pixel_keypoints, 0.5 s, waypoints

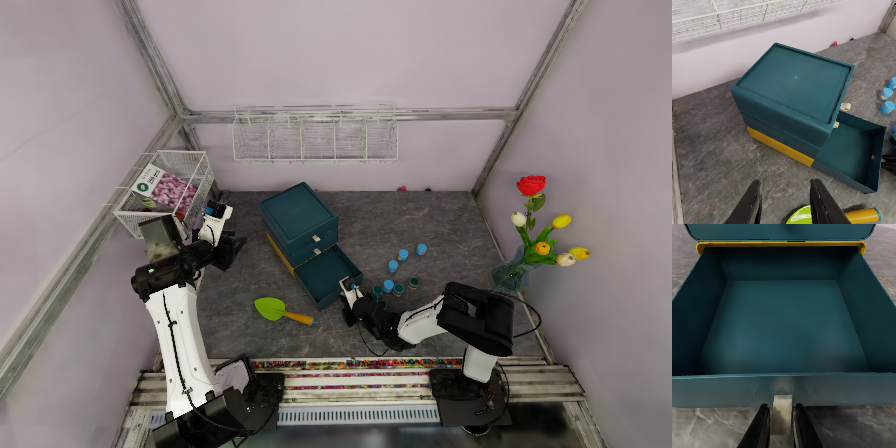R 27 236 893, -51 -26 82, 82 -44 37, 14. L -249 35 687, 40 -28 87, 89 36 -29, 34. Camera 891, 1 -62 -78

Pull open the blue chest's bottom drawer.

R533641490508615493513609489 L361548500411528499392514502
